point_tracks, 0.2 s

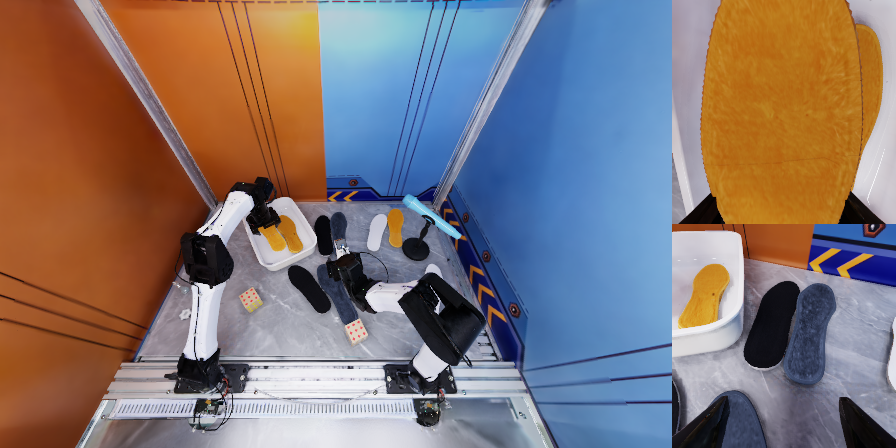R 15 127 807, -25 -36 90, 95 -27 16, 77. L -284 20 884, -5 51 86, 85 -43 31, 71. Camera 788, -1 -65 -76
0: (349.6, 275.8, 0.699)
1: (327.7, 261.2, 0.800)
2: (351.8, 253.7, 0.815)
10: (260.4, 212.8, 0.781)
11: (277.9, 224.1, 0.898)
12: (257.2, 233.6, 0.871)

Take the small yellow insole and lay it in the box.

0: (356.9, 269.6, 0.719)
1: (336.3, 256.3, 0.824)
2: (360.1, 250.9, 0.837)
10: (261.5, 216.8, 0.811)
11: (276.2, 228.9, 0.925)
12: (258.2, 236.5, 0.898)
